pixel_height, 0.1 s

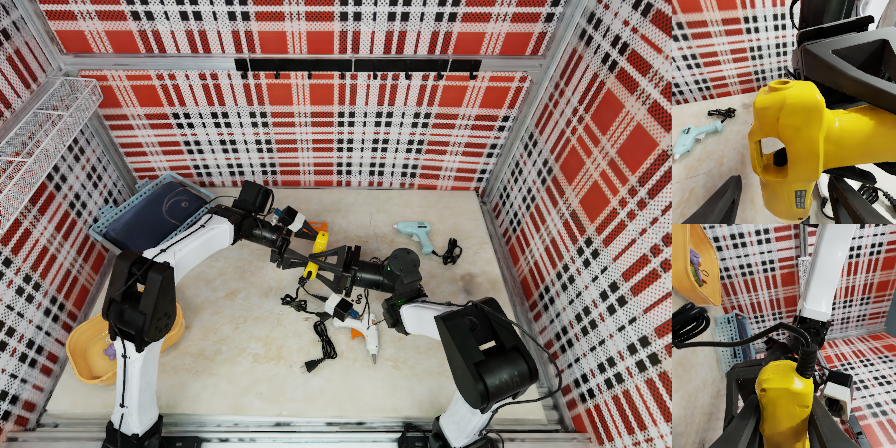R -42 655 430, -98 -11 16, 13 -98 12, 31. L -44 696 494, 95 21 -24, -26 6 -96, 62. Camera 894, 0 77 64, 100 -1 0

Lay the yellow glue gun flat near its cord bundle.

R314264239500500500469 L315251195499500500501
